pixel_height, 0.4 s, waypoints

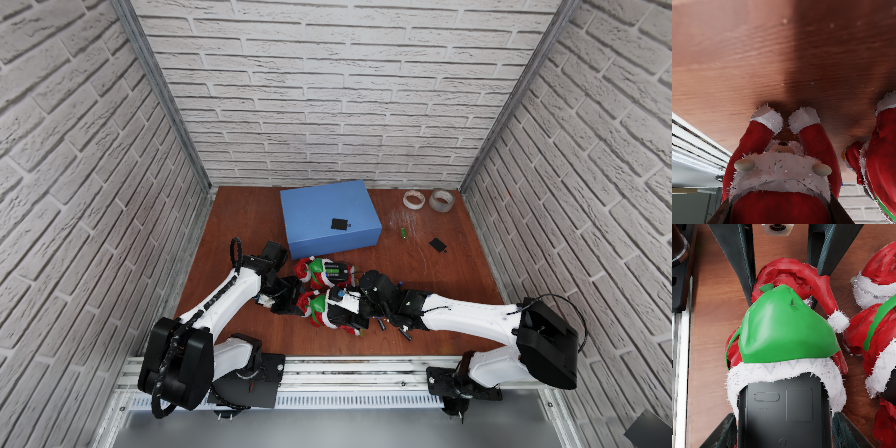R 41 775 282, -71 68 17, 17 -7 98, 59. L -68 794 300, 56 83 -6, 12 0 99, 48. Camera 886, 3 79 61, 100 -4 0

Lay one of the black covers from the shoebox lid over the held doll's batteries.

R338308117497501482501 L302305092500500500495
